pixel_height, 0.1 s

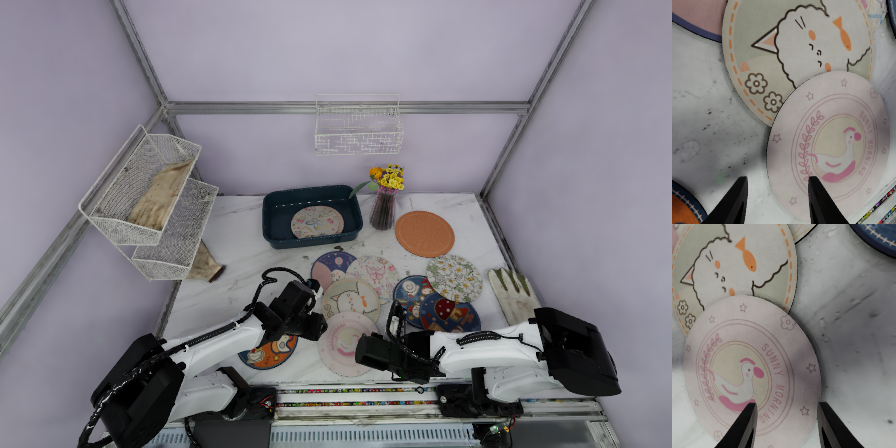R 109 826 256, -20 86 46, 91 34 -24, 42. L -49 822 311, 46 85 25, 86 -35 -38, 39. Camera 877, 0 77 64, 100 0 0

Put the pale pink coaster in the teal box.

R379347044503501497499 L318325048499498501499
